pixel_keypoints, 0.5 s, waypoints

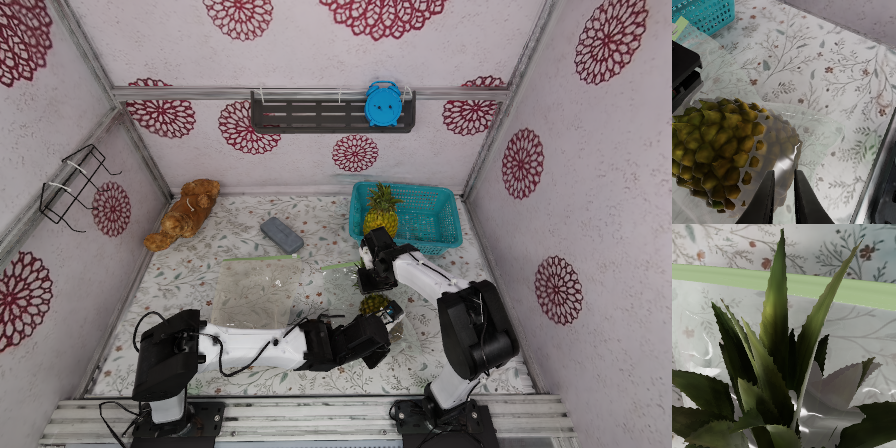R 91 179 917, -23 43 87, 95 -9 30, 40. L 117 267 766, 62 10 78, 57 63 -53, 15. Camera 883, 0 -64 -76

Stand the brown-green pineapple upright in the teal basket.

R549550433526548457533546445 L516683521547681523535661526
